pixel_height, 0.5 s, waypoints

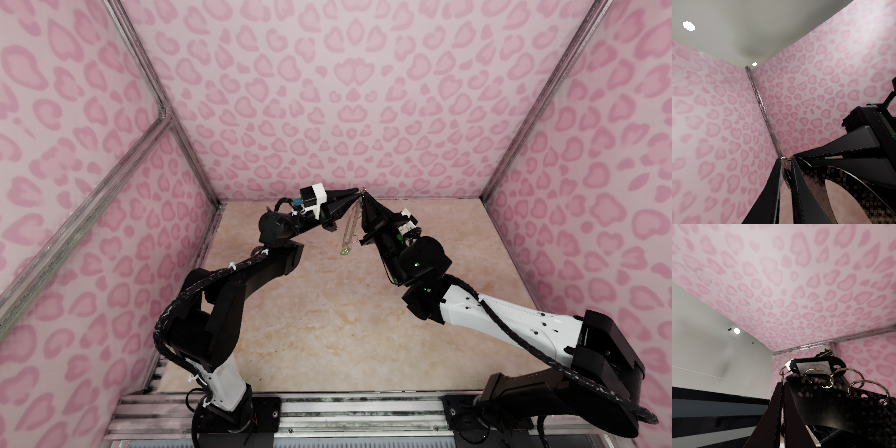R 67 407 412, -38 -30 88, -53 85 6, 2. L 37 403 424, 88 -43 18, 35 35 -87, 10. Camera 800, -1 77 64, 100 1 0

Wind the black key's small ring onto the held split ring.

R368198397500500501498 L354193396497498499499
